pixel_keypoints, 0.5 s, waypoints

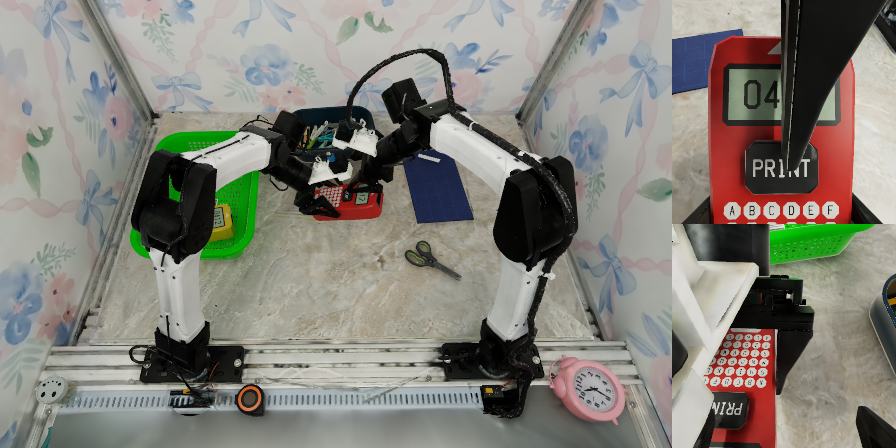R 41 -115 855, -66 32 68, 13 -84 53, 88. L 3 -54 878, 77 45 45, -17 82 -54, 71. Camera 842, 1 -53 -84

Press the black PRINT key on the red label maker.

R556411554517475555524417555 L458421492498483495504441489
